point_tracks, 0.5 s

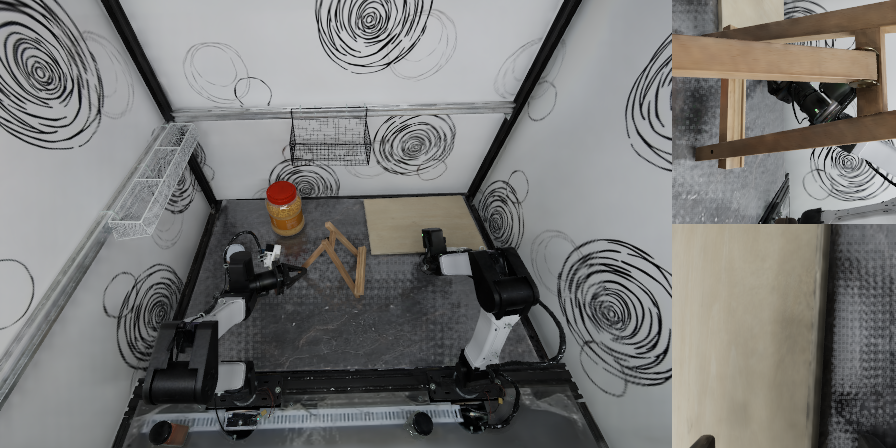R 377 96 1034, 39 -10 92, 8 99 8, 63. L -101 143 837, 89 -18 41, 22 -62 -75, 0. Camera 895, -1 -64 -77
0: (434.9, 256.4, 0.924)
1: (436.2, 238.6, 1.031)
2: (437.4, 260.6, 1.037)
10: (262.9, 282.1, 0.788)
11: (303.1, 269.8, 0.829)
12: (302.3, 273.0, 0.844)

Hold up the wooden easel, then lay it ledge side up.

0: (431.4, 257.2, 0.869)
1: (418.1, 229.9, 0.964)
2: (428.5, 247.9, 0.991)
10: (262.9, 282.1, 0.788)
11: (303.2, 269.8, 0.829)
12: (302.3, 273.0, 0.844)
